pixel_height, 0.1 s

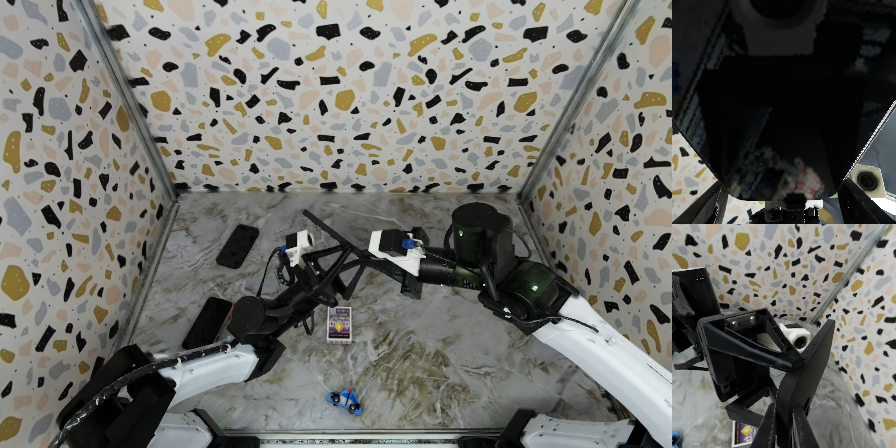R 61 506 362, -88 32 35, 22 -39 90, 11. L 36 526 376, 77 -49 40, -41 -87 -27, 74. Camera 889, 1 76 65, 100 -1 0

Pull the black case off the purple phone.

R368261378498499500489 L353260360499501501490
